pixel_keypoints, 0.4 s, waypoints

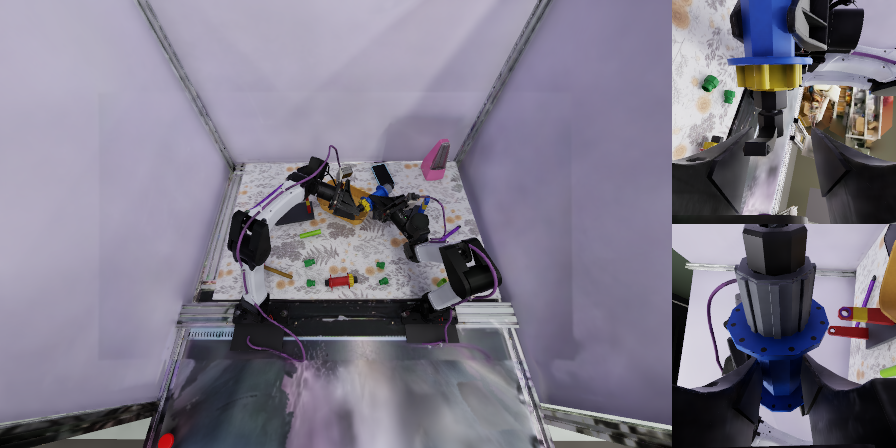R 130 -88 885, -58 -77 28, -9 40 91, 34. L 62 -37 848, 93 36 11, 20 -23 -95, 58. Camera 958, -2 -51 -86

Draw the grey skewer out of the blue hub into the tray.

R557502500537462518535466483 L489461509523476520517483507
